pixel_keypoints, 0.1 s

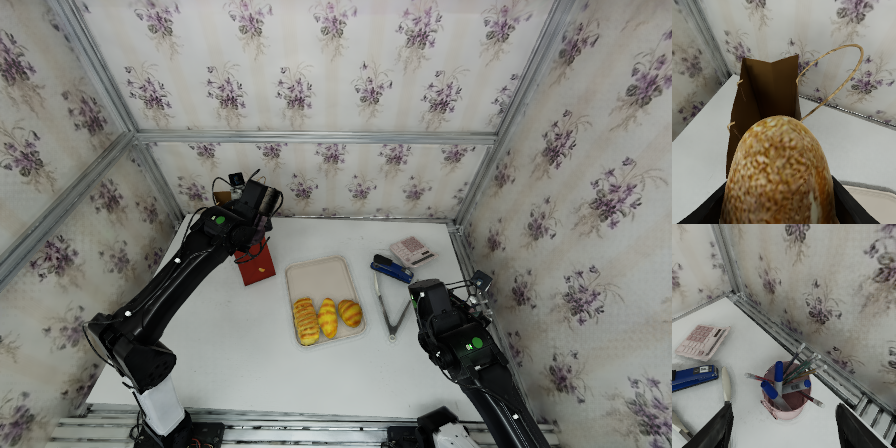R 291 180 650, 63 -13 77, 70 52 -49, 70. L -233 -20 752, -32 -19 93, 93 -25 27, 55. Camera 873, 1 -68 -73

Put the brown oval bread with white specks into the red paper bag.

R610651500609599502649641497 L413501502424484501399493503
